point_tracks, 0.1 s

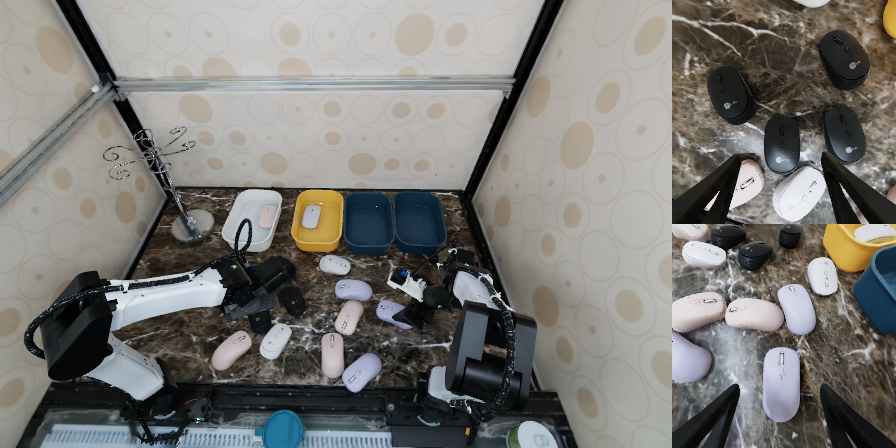R 172 210 843, -61 31 73, 38 -70 61, 82. L -218 210 847, -14 32 94, 94 -26 23, 84. Camera 858, 0 -66 -75
0: (439.6, 297.0, 0.756)
1: (395.9, 320.5, 0.812)
2: (405.7, 287.6, 0.874)
10: (248.4, 298.6, 0.734)
11: (273.2, 296.8, 0.858)
12: (234.0, 309.4, 0.835)

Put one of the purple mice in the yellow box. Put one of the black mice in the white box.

0: (438.9, 297.7, 0.761)
1: (395.5, 321.2, 0.817)
2: (405.4, 288.0, 0.880)
10: (249.1, 299.9, 0.738)
11: (274.1, 298.1, 0.862)
12: (234.6, 310.7, 0.839)
